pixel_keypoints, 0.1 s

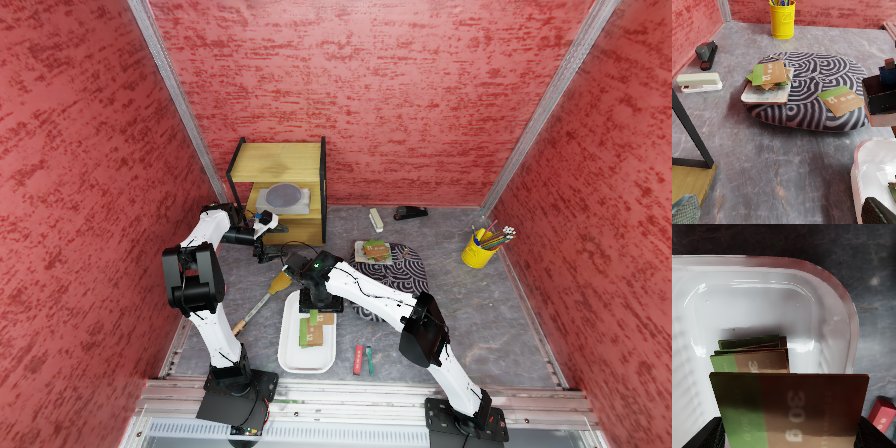R -43 252 799, -4 62 78, 100 1 4, 66. L -162 56 847, 93 16 33, 9 76 -64, 87. Camera 883, -1 -65 -76

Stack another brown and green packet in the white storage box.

R475612493463641488489639491 L409518500448550496449505503
